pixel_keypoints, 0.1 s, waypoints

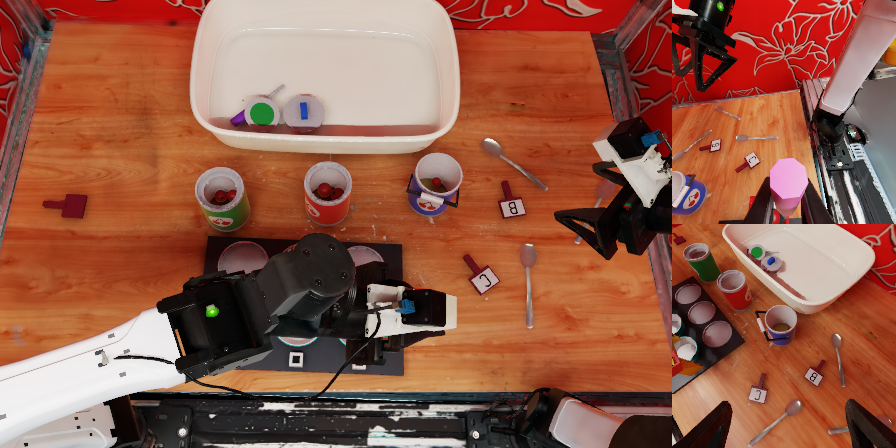R 309 -39 672, -58 -23 78, 67 -68 30, 81. L 106 106 591, 91 15 39, -5 97 -25, 17. Camera 860, 3 -37 -93

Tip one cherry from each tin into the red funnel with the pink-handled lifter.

R846484503720498496762414501 L495628498595655500595628493
